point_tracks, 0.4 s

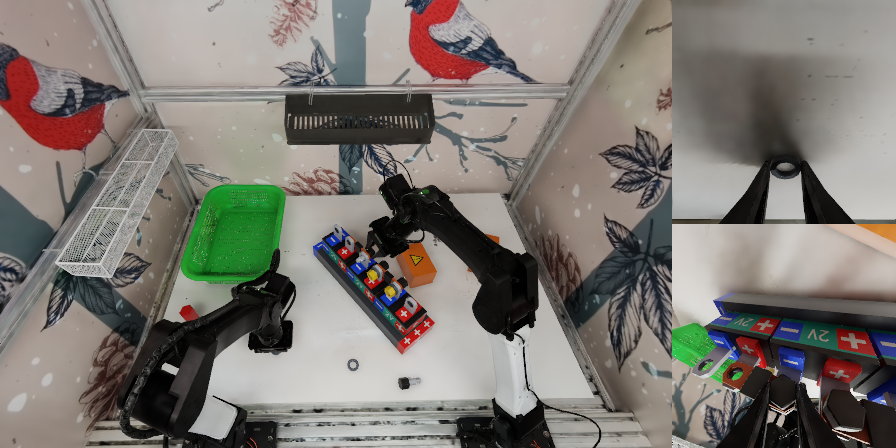R 98 73 899, -43 51 74, 53 81 -25, 24. L -156 319 871, 0 64 77, 100 -3 3, 29. Camera 887, 0 -64 -77
0: (398.3, 228.8, 0.810)
1: (368.2, 244.6, 0.905)
2: (377.3, 258.1, 0.894)
10: (268.8, 328.7, 0.778)
11: (285.2, 346.7, 0.871)
12: (266.4, 347.4, 0.870)

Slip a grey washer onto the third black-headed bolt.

0: (398.0, 229.0, 0.812)
1: (370.0, 248.7, 0.902)
2: (374.1, 254.9, 0.897)
10: (269.8, 321.0, 0.746)
11: (289.1, 331.5, 0.848)
12: (281.5, 332.0, 0.851)
